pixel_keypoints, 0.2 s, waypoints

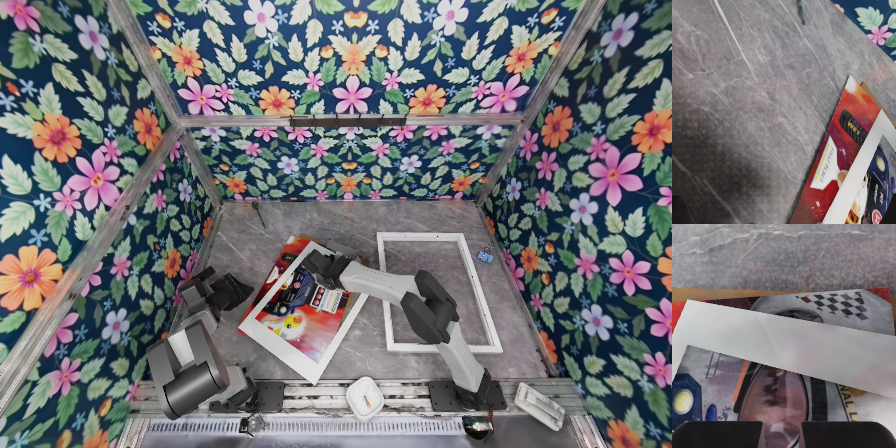R -27 192 957, 2 -3 100, 94 35 -1, 0. L -300 233 924, 24 -28 93, 79 -50 -35, 44. Camera 903, -1 -63 -78

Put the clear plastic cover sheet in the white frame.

R494601515493588513498591512 L393638505422601503407614507
